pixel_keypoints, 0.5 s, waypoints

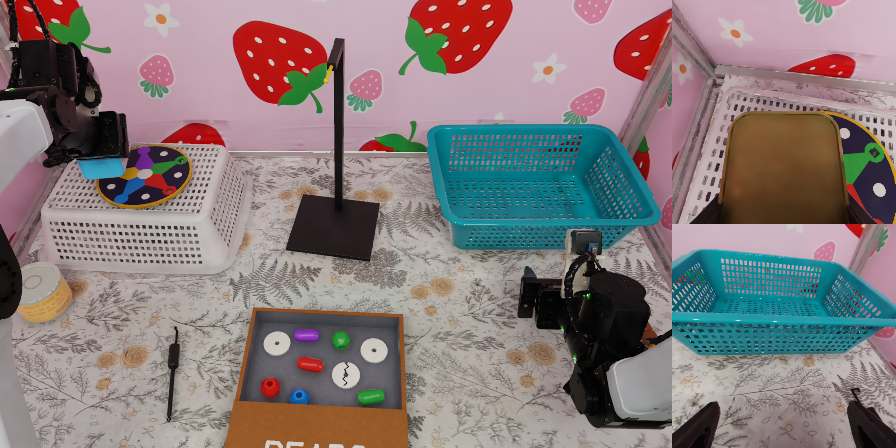R 335 75 782, 14 -47 87, 99 0 -16, 95. L -375 -128 853, -8 0 100, 99 -9 8, 63. Camera 714, 0 -69 -73

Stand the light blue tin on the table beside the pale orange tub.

R747654500685575500766577500 L186390365253403386198410383
